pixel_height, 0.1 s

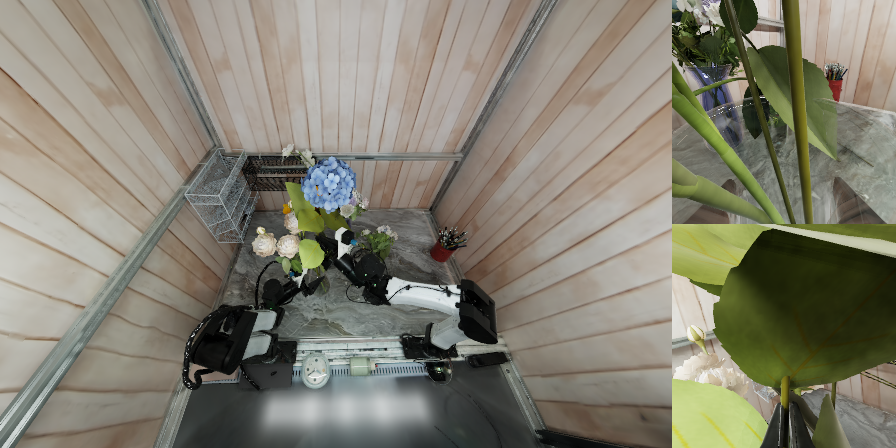R -50 517 371, -72 -26 64, 61 21 77, 4. L -73 731 359, 80 0 59, 59 0 -80, 67. Camera 897, 0 77 64, 100 -1 0

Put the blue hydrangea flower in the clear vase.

R323243364504501508496 L317272165500500500459
